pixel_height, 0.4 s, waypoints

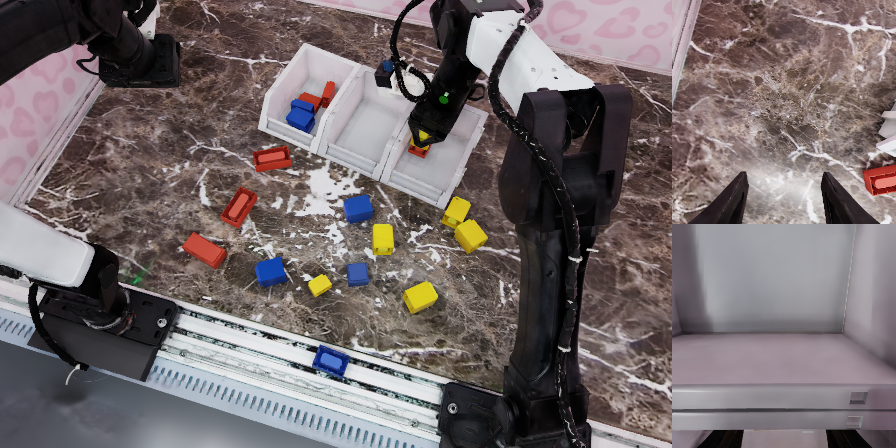R 161 656 501, -12 99 7, 46 0 89, 56. L -276 563 524, -1 92 40, 100 0 2, 51. Camera 714, 0 90 43, 100 -1 0

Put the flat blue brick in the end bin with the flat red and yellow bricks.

R428122101500499500499 L159080151500500500500
